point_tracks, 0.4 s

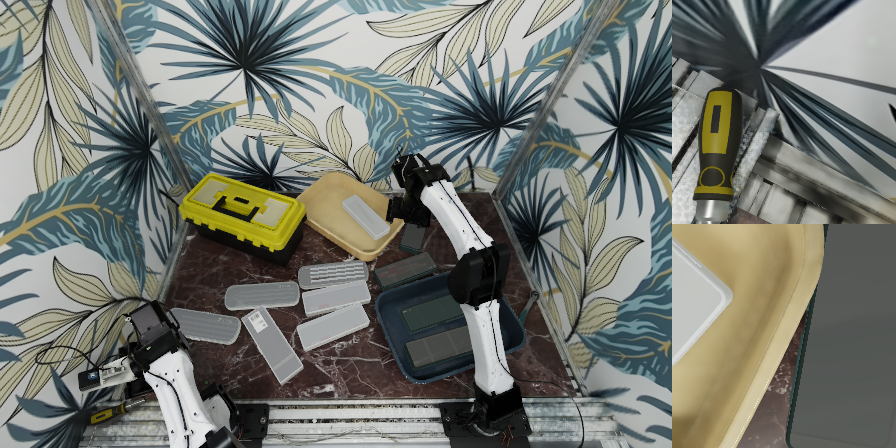R 207 -5 959, 3 41 91, 98 18 -11, 77. L -461 339 703, -76 53 38, -40 -84 37, 60. Camera 883, 1 -63 -78
0: (412.8, 203.7, 0.850)
1: (389.0, 219.4, 0.965)
2: (421.5, 225.3, 0.954)
10: (155.4, 358.4, 0.657)
11: (122.6, 360.3, 0.717)
12: (128.4, 397.6, 0.688)

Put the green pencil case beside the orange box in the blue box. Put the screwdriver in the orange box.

0: (420.4, 204.7, 0.835)
1: (395.5, 220.8, 0.950)
2: (428.0, 230.3, 0.934)
10: (155.4, 358.5, 0.657)
11: (122.6, 360.6, 0.717)
12: (128.3, 397.4, 0.688)
